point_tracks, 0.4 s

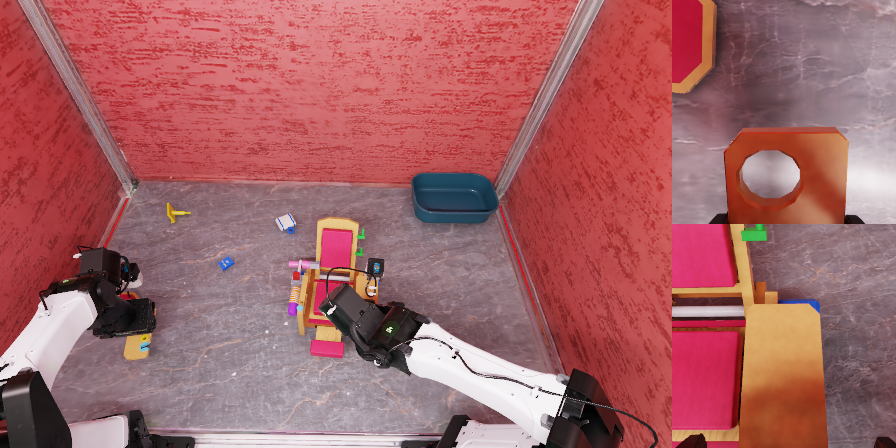R 68 170 793, 5 -10 99, 100 9 -4, 73. L -428 222 839, -5 44 90, 99 -10 10, 49. Camera 872, 2 -63 -78
0: (371.3, 327.9, 0.673)
1: (346.4, 304.4, 0.795)
2: (391.5, 308.7, 0.791)
10: (113.8, 312.8, 0.732)
11: (155.9, 323.8, 0.843)
12: (123.1, 327.8, 0.836)

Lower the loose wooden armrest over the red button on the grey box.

0: (369.8, 328.0, 0.675)
1: (345.2, 305.0, 0.796)
2: (390.0, 309.2, 0.792)
10: (138.1, 299.8, 0.721)
11: (175.2, 313.2, 0.831)
12: (147.9, 314.5, 0.827)
